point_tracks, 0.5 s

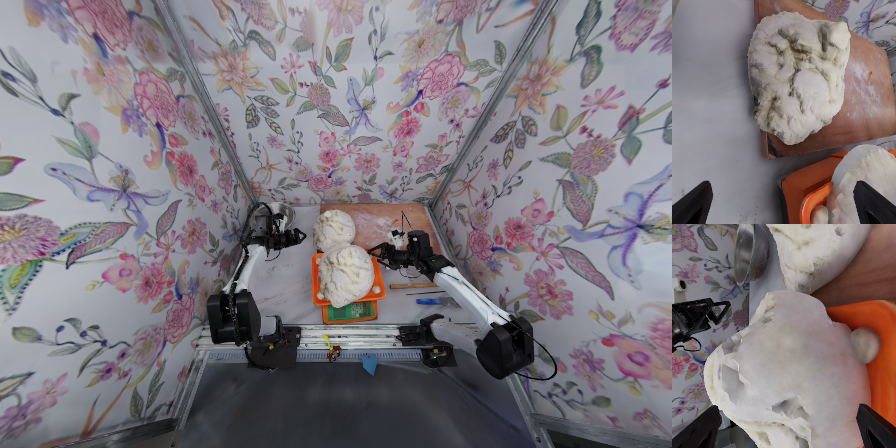R 164 133 777, -80 5 59, 54 48 69, 92. L -180 65 849, 50 -2 87, 83 -28 -48, 92. Camera 893, 0 -63 -78
0: (405.2, 257.8, 0.706)
1: (369.9, 251.0, 0.739)
2: (380.7, 260.9, 0.816)
10: (275.5, 241.1, 0.745)
11: (305.5, 235.3, 0.822)
12: (287.4, 241.4, 0.876)

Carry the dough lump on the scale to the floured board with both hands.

0: (405.3, 257.8, 0.706)
1: (369.9, 251.0, 0.738)
2: (380.7, 260.9, 0.816)
10: (287.9, 263.5, 0.689)
11: (321.9, 254.2, 0.736)
12: (307.9, 266.6, 0.803)
